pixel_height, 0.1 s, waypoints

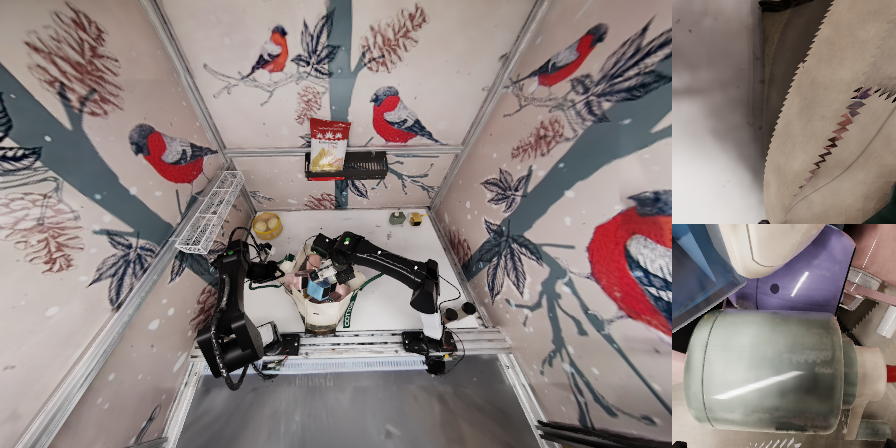R 9 689 354, -4 96 28, -44 -27 86, 86. L -227 710 336, 53 81 26, 84 -54 -3, 10. Camera 884, 0 76 65, 100 0 0

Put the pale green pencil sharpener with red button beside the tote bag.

R339271147497501497499 L280275174501501500494
